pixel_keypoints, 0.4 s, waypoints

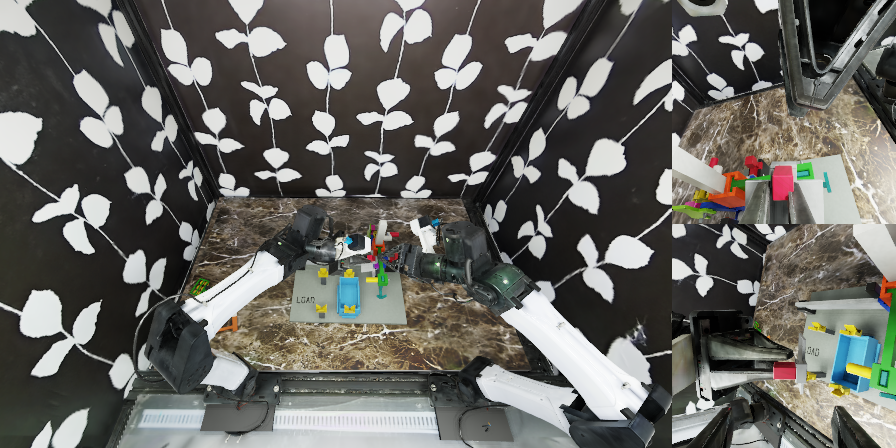R 131 90 661, -75 -3 66, 62 34 71, 62. L 77 89 704, 93 20 32, -6 91 -41, 11. Camera 883, 1 -63 -77

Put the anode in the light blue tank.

R586560548533544551548556539 L486539500529557504529546498
